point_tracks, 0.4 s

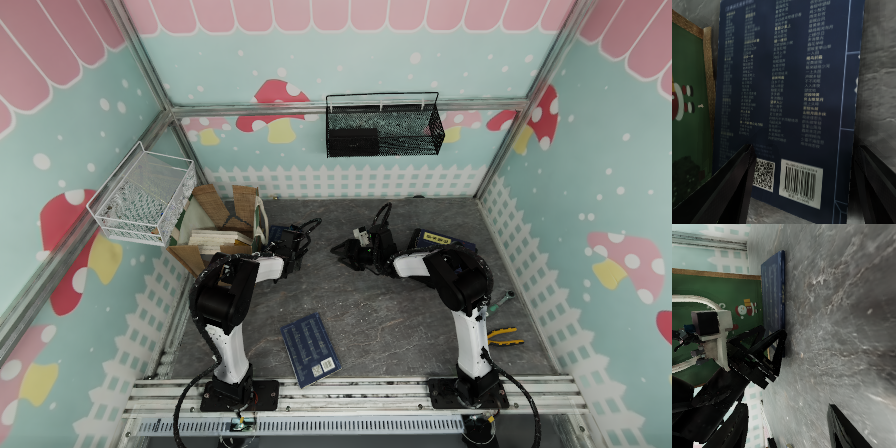R 6 108 975, -87 5 48, 40 63 67, 54. L -185 114 1031, -20 -2 98, 95 24 19, 68. Camera 890, 0 -64 -77
0: (370.2, 255.3, 0.917)
1: (333.5, 249.1, 0.950)
2: (342.0, 261.0, 1.000)
10: (286.0, 259.9, 0.913)
11: (297.1, 257.8, 1.039)
12: (273.4, 252.4, 1.022)

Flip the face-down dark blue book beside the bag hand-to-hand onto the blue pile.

0: (370.2, 255.3, 0.917)
1: (333.4, 249.1, 0.950)
2: (342.0, 260.9, 0.999)
10: (282.0, 259.4, 0.902)
11: (292.8, 258.7, 1.028)
12: (268.8, 252.8, 1.010)
